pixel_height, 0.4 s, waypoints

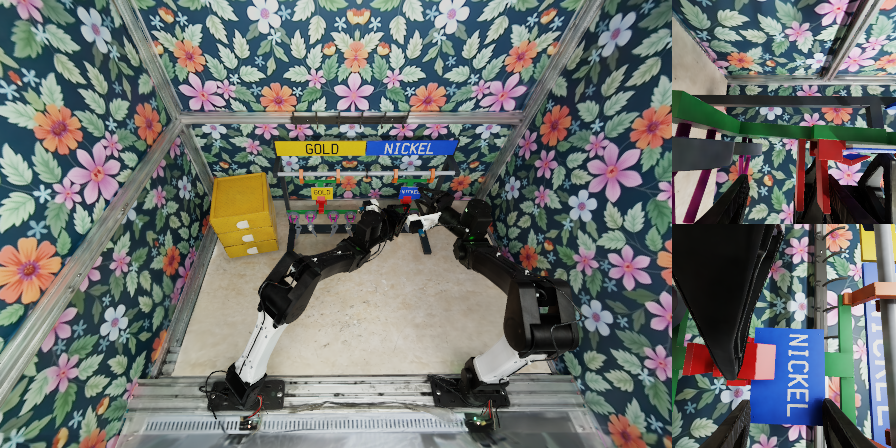R 264 599 603, -59 1 81, -4 -100 -2, 51. L 225 658 587, 76 2 65, 2 -100 0, 49. Camera 886, 0 77 63, 100 0 0

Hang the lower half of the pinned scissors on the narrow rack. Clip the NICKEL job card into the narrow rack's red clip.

R420196286500500500521 L406211238503500497501
